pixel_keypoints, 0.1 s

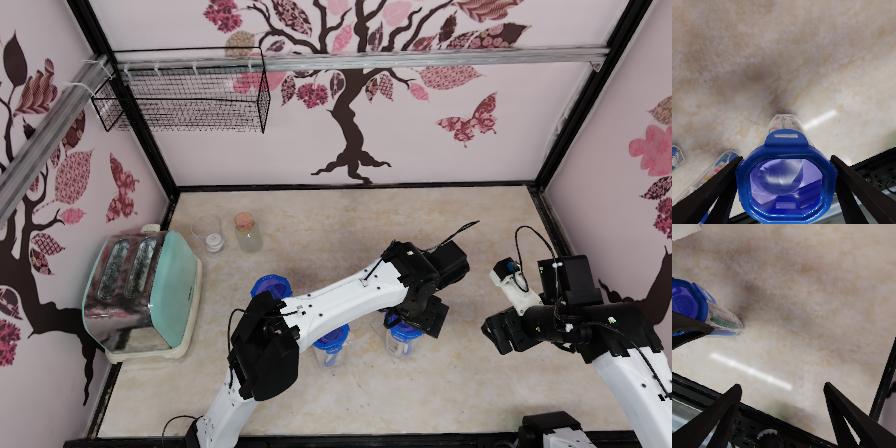R 322 185 739, -17 22 96, 92 -32 24, 83. L 151 189 803, 13 46 88, 88 36 -32, 88. Camera 882, -2 -64 -77

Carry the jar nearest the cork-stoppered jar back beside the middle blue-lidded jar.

R712648500646659501688631499 L573605481591651485547618480
